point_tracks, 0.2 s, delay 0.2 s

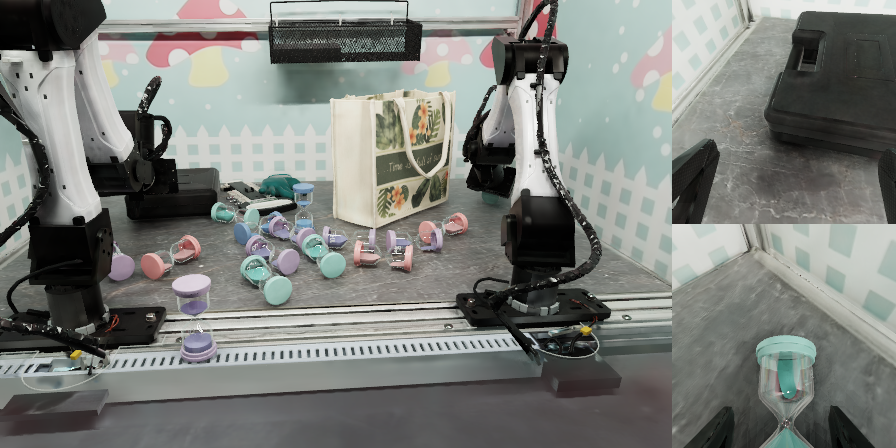R 396 -89 1177, 39 26 88, 84 29 -46, 57. L -393 -89 940, -36 -4 93, 93 -8 36, 93. Camera 346, 0 -94 -34
0: (489.7, 171.2, 1.071)
1: (479.8, 184.4, 1.195)
2: (510.2, 192.3, 1.159)
10: (137.2, 175.6, 0.828)
11: (169.0, 177.9, 0.960)
12: (107.9, 180.6, 0.920)

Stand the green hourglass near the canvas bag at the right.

0: (490.2, 174.1, 1.080)
1: (480.4, 185.6, 1.204)
2: (510.6, 193.7, 1.169)
